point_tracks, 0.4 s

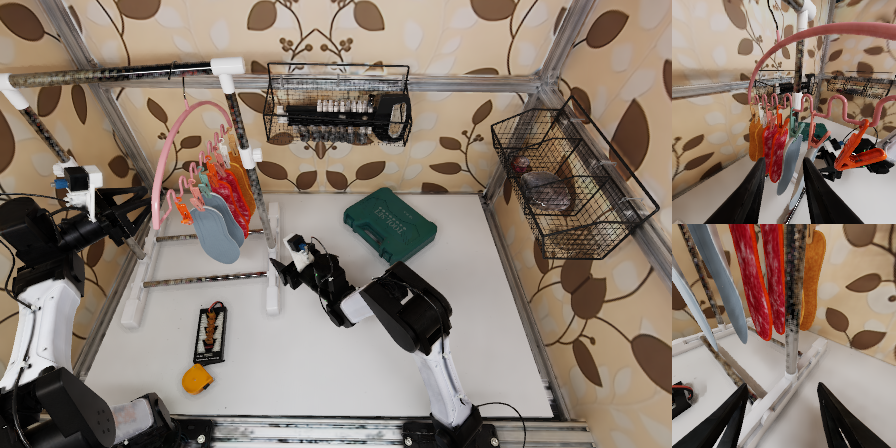R -135 76 926, -72 -47 52, 69 -56 46, 70. L -369 -51 682, 71 -54 45, 70 54 -47, 40. Camera 887, 0 -64 -77
0: (316.0, 278.0, 0.864)
1: (271.2, 263.4, 0.906)
2: (297.4, 243.0, 0.947)
10: (80.4, 231.7, 0.628)
11: (152.0, 205.7, 0.668)
12: (138.1, 190.1, 0.696)

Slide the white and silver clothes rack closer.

0: (307.4, 267.4, 0.893)
1: (264.4, 253.7, 0.935)
2: (290.1, 234.3, 0.976)
